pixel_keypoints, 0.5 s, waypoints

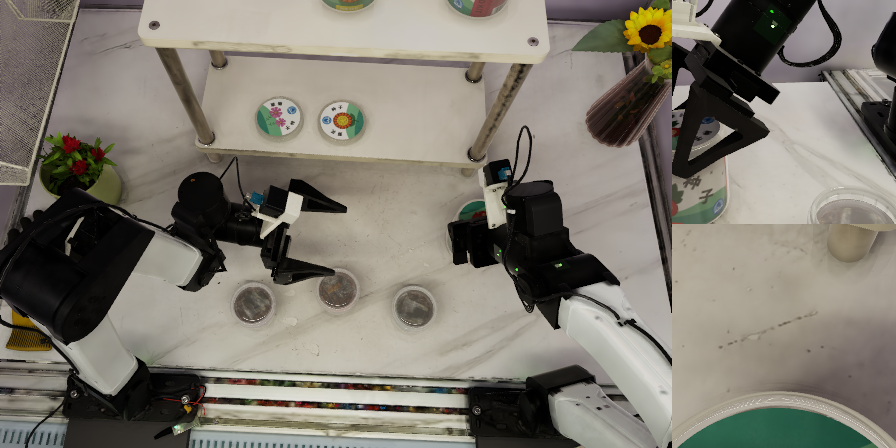R 229 -1 846, -14 -29 95, 97 -21 8, 91. L -6 22 759, 98 17 -7, -18 91 -37, 91. Camera 868, 0 -36 -93

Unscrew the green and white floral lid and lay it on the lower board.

R679537499623508502666494498 L414502500488581499503468501
